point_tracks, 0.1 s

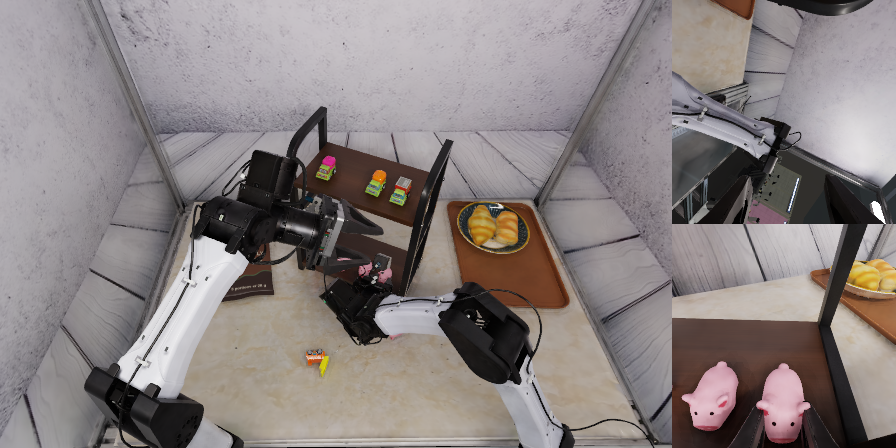R 118 141 981, 40 -40 82, 90 31 -29, 23. L 51 33 618, 95 23 22, 31 -83 -46, 50. Camera 893, 0 -67 -74
0: (366.8, 307.0, 0.882)
1: (374.8, 276.8, 0.988)
2: (390.9, 282.9, 0.975)
10: (294.8, 227.5, 0.591)
11: (375.8, 226.6, 0.602)
12: (360.5, 262.2, 0.634)

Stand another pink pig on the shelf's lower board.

0: (367.9, 306.7, 0.889)
1: (376.5, 279.0, 0.997)
2: (390.2, 284.4, 0.986)
10: (294.8, 227.5, 0.591)
11: (375.8, 226.5, 0.602)
12: (360.5, 262.2, 0.634)
